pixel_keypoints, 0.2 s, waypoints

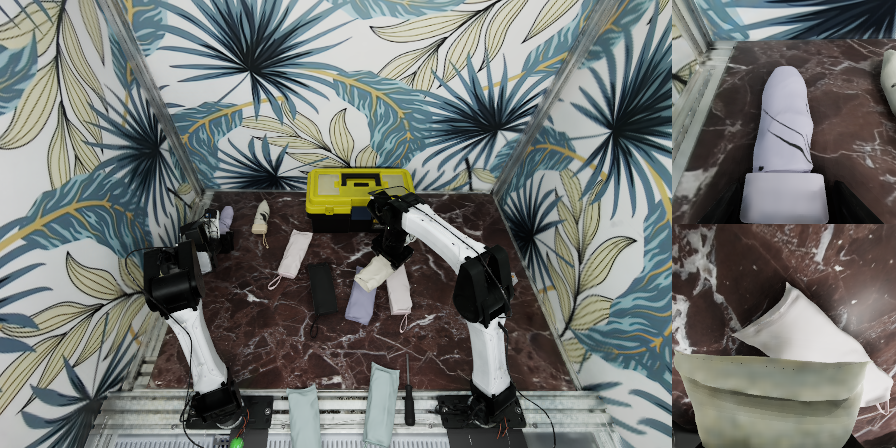R 154 114 911, 0 62 78, 68 57 -45, 52. L -396 36 1072, -2 -34 94, 100 0 2, 66. Camera 881, 1 -62 -78

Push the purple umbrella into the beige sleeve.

R558522500548552490556563510 L373536500397514500375515500
